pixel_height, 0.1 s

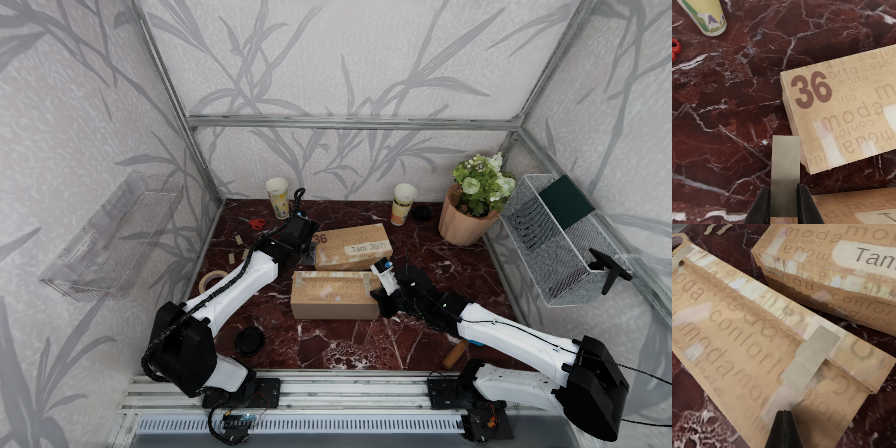R 119 739 369, -57 66 49, 76 19 63, 0. L -94 696 493, 7 77 64, 100 -1 -9, 16. Camera 879, 1 76 65, 100 -1 0

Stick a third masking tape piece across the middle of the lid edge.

R375296134498500497500 L308257175500493502496
